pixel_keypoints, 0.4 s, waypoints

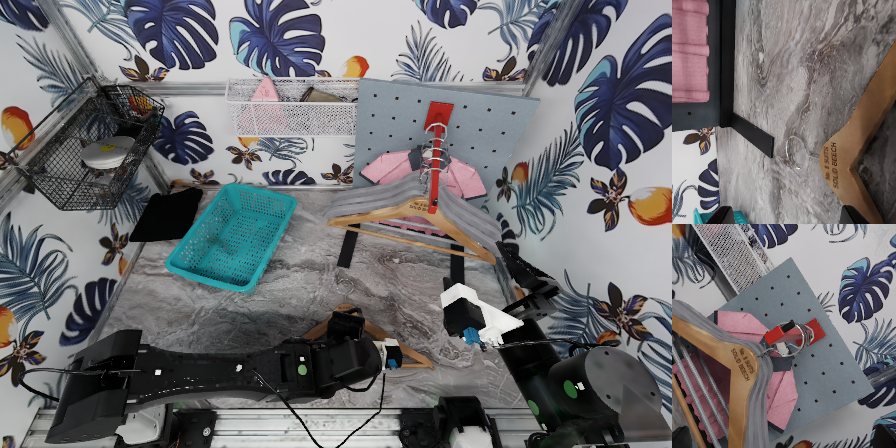R 201 64 430, -25 -77 59, 55 -61 -57, 93. L 43 221 662, 36 -21 91, -5 97 25, 53. Camera 798, 0 -63 -78

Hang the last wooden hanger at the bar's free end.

R690694500608596503674531497 L475737447492745434492685491
